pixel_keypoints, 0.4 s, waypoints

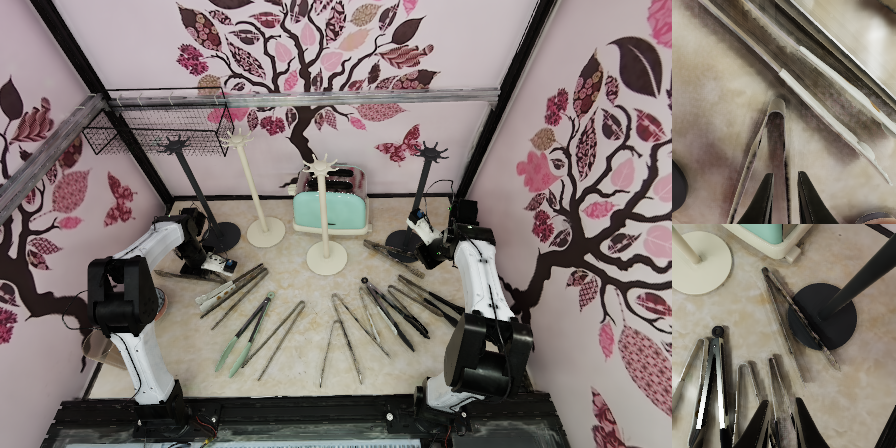R 234 79 847, -27 18 95, 83 -45 32, 19. L -402 159 956, 2 64 77, -16 76 -63, 19. Camera 883, -2 -64 -77

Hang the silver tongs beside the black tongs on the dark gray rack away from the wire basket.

R592560550571591527582577534 L358544500371582503374570497
